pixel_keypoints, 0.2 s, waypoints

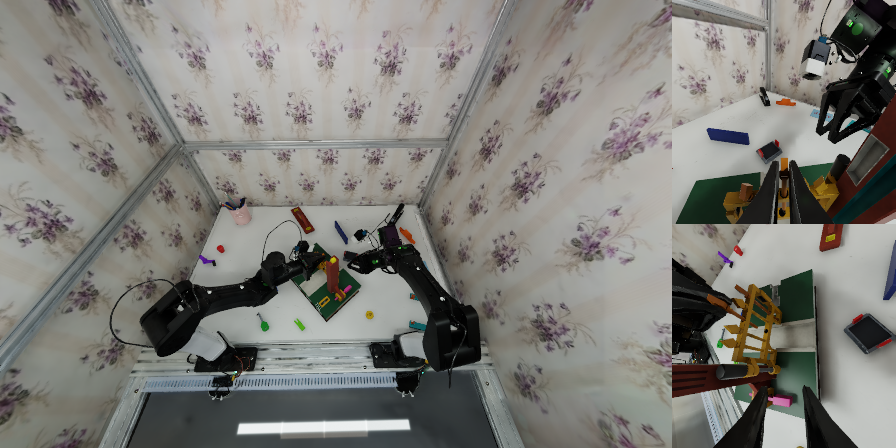R 65 152 809, -70 27 66, 63 -18 75, 30. L -54 122 800, 84 -32 43, 53 60 -60, 8. Camera 883, 0 -65 -76

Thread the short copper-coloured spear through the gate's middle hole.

R543552500512564495522556505 L455563480487544476485540468
